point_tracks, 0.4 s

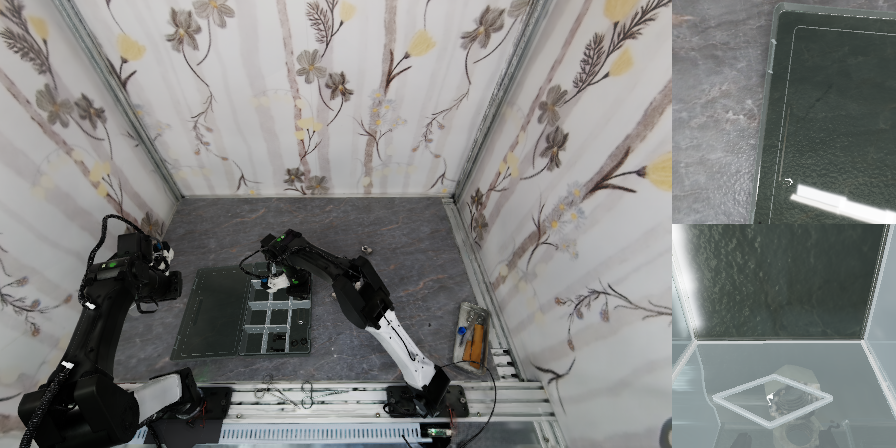R -99 214 926, 13 65 75, -2 -75 66, 30. L -438 182 793, -5 36 93, 99 -13 10, 20. Camera 887, 0 -64 -77
0: (295.5, 271.9, 0.836)
1: (304.1, 299.1, 0.910)
2: (304.9, 284.9, 0.942)
10: (149.9, 284.1, 0.682)
11: (181.7, 290.3, 0.796)
12: (166.2, 292.6, 0.791)

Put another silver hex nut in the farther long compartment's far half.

0: (293.9, 267.8, 0.817)
1: (302.6, 296.0, 0.891)
2: (303.4, 281.7, 0.923)
10: (149.9, 284.1, 0.682)
11: (181.7, 290.4, 0.796)
12: (166.3, 292.6, 0.792)
